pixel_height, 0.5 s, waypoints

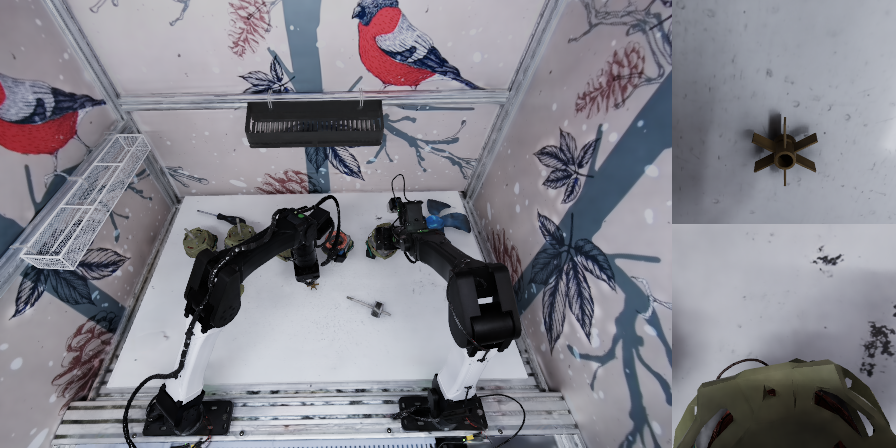R 156 765 585, -20 74 64, 98 10 19, 80. L -93 806 472, 0 100 1, 20 1 -98, 48. Camera 880, -1 77 64, 100 1 0

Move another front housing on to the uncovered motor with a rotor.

R387239095500500501489 L308275074500500500499
